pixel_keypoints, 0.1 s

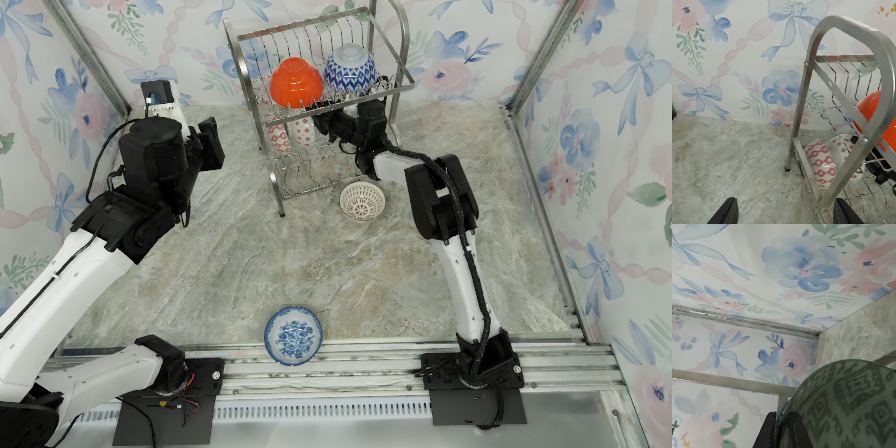R -68 -285 931, -83 -50 25, 8 33 94, 8. L -238 -167 647, -4 -71 70, 99 -11 -6, 53. Camera 836, 1 -48 -88

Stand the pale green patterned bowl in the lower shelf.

R513359500471316487474337513 L344418500383350499339358500
